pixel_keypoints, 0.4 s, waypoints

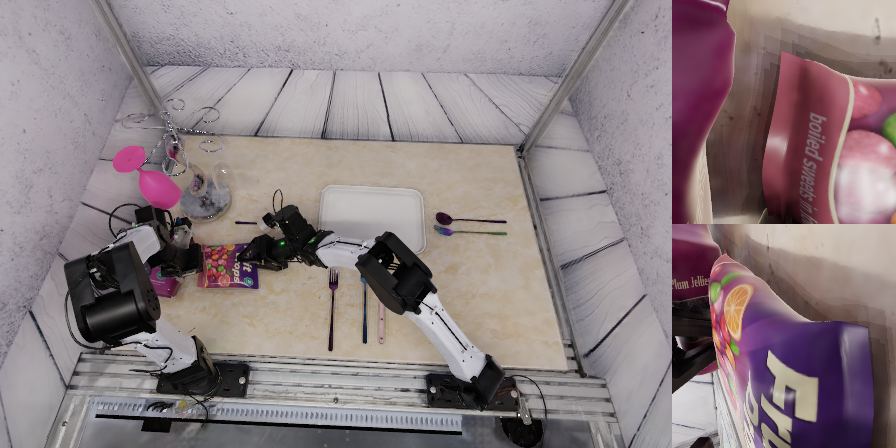R -231 97 983, -90 31 31, 42 38 82, 53. L -363 116 985, 22 34 92, 96 -23 -14, 0. Camera 927, 0 -51 -86

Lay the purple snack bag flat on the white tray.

R440533512393546515413561517 L338548500369564500362566500
